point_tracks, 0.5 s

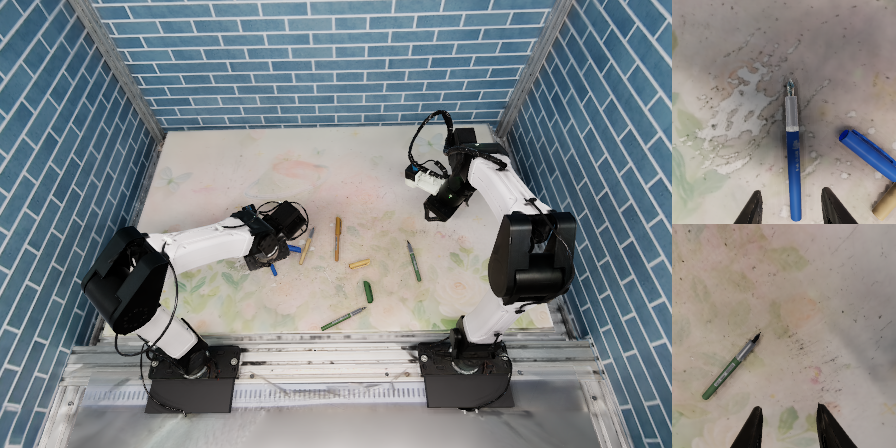R 243 -30 916, -18 39 90, 64 -66 41, 33. L -180 77 941, -17 18 97, 90 -37 23, 36. Camera 898, -2 -53 -85
0: (456.0, 189.3, 0.808)
1: (427.6, 218.8, 0.906)
2: (438.7, 205.2, 0.927)
10: (265.3, 248.6, 0.825)
11: (276.2, 249.7, 0.948)
12: (255.5, 258.1, 0.935)

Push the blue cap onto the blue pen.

0: (455.9, 189.7, 0.808)
1: (427.5, 219.3, 0.906)
2: (438.8, 205.6, 0.927)
10: (269.4, 254.5, 0.862)
11: (277.0, 255.6, 0.983)
12: (260.7, 262.8, 0.972)
